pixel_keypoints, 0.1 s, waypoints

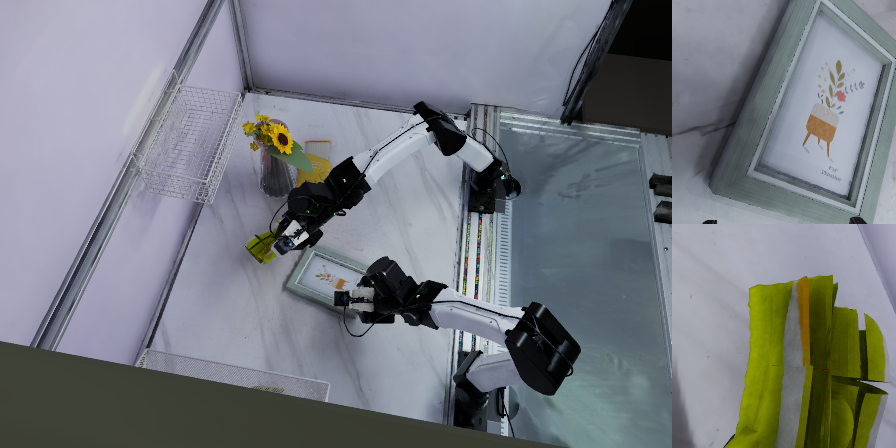R -132 45 1363, -67 52 53, -66 -74 -11, 32. L 59 175 1300, -49 10 87, 3 -99 12, 58. Camera 1264, 0 -55 -84

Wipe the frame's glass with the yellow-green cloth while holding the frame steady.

R478488501452537500440517501 L554624495522594490523635498
